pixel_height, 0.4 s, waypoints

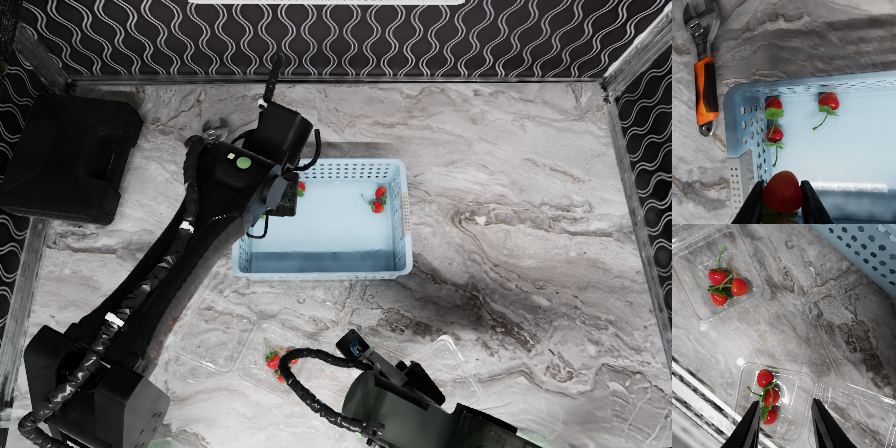R 70 647 -23, -26 93 26, 75 2 66, 38. L -106 653 272, -12 94 34, 99 14 -4, 25. Camera 772, 2 95 32, 100 -2 0

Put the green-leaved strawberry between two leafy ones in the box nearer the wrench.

R319278134517459527501 L200263147500522492495
